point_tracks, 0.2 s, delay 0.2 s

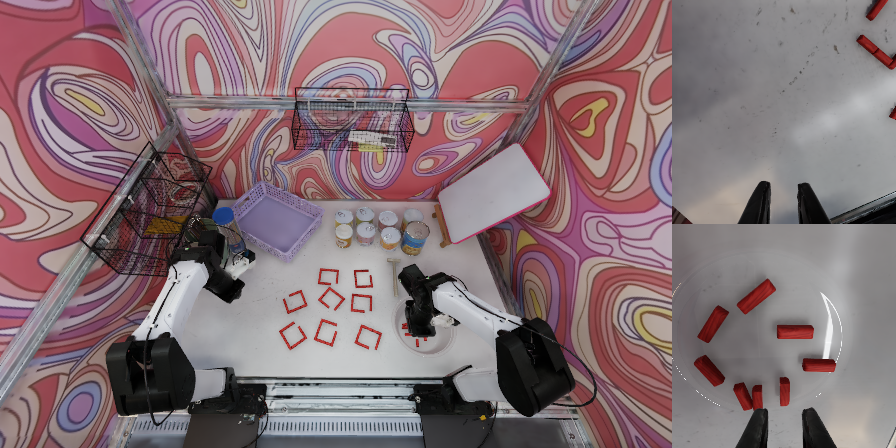R 236 319 834, 0 69 72, 0 72 -69, 19. L -299 205 815, 7 52 85, 85 41 -32, 19. Camera 896, 1 -63 -78
0: (423.1, 311.2, 0.748)
1: (412.7, 323.3, 0.848)
2: (415.3, 336.1, 0.821)
10: (217.2, 278.9, 0.713)
11: (239.7, 296.6, 0.809)
12: (230.1, 290.2, 0.821)

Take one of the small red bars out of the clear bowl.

0: (420.9, 313.9, 0.758)
1: (410.9, 325.6, 0.858)
2: (413.3, 338.1, 0.832)
10: (217.2, 279.0, 0.713)
11: (239.8, 296.7, 0.809)
12: (230.1, 290.2, 0.821)
